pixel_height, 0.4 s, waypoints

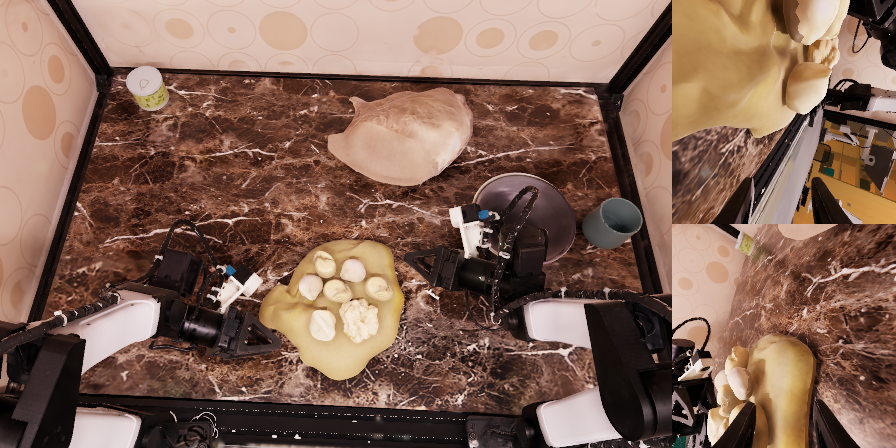R 147 800 302, -81 40 43, 54 80 27, 44. L -108 800 151, 89 42 -17, 42 -91 -3, 42. Camera 866, 0 91 42, 100 0 0

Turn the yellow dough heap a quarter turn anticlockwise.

R416260059480493501499 L250321101502502500501
